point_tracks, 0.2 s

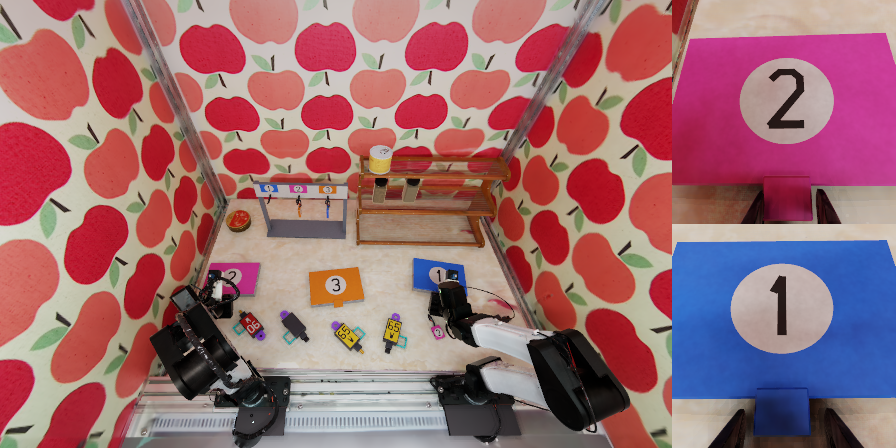R 354 250 925, 13 -7 99, 98 14 -12, 52. L -369 248 917, 0 -8 100, 100 0 0, 30. Camera 889, 0 -64 -77
0: (451.0, 311.9, 0.807)
1: (430.0, 296.3, 0.929)
2: (451.9, 299.9, 0.921)
10: (209.0, 312.6, 0.797)
11: (233.1, 298.1, 0.917)
12: (218.0, 298.2, 0.917)

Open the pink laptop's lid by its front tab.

0: (451.1, 312.0, 0.806)
1: (429.9, 296.3, 0.930)
2: (452.0, 300.0, 0.921)
10: (210.0, 313.0, 0.798)
11: (230.6, 298.3, 0.917)
12: (224.7, 298.1, 0.918)
